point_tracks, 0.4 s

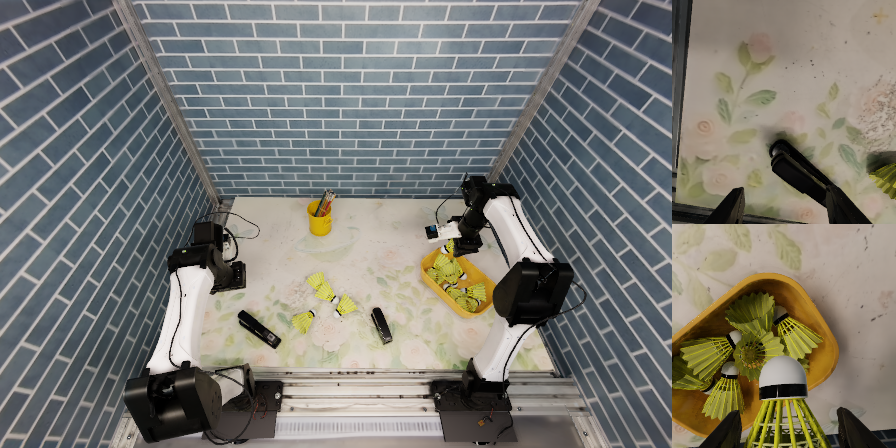R 371 68 858, -4 57 82, -1 -82 57, 59. L -289 164 767, -5 39 92, 99 -13 11, 52. Camera 883, 0 -64 -77
0: (472.0, 223.7, 0.760)
1: (458.1, 256.9, 0.836)
2: (451.6, 235.0, 0.881)
10: (217.4, 273.2, 0.657)
11: (245.5, 280.8, 0.771)
12: (218.9, 284.7, 0.763)

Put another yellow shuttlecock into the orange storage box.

0: (494.9, 239.6, 0.767)
1: (478.9, 268.2, 0.846)
2: (474.0, 257.8, 0.871)
10: (217.4, 273.2, 0.657)
11: (245.5, 280.8, 0.771)
12: (218.8, 284.7, 0.763)
